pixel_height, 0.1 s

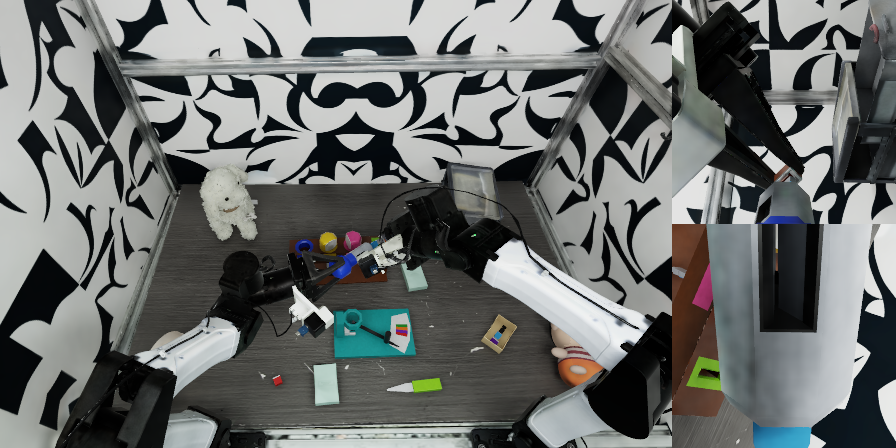R 108 632 476, -41 69 59, -43 -72 55, 16. L 3 638 401, 95 1 31, -1 100 1, 40. Camera 889, 0 78 63, 100 0 0

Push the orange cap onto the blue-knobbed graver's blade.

R386239256500500500484 L337269251500500500460
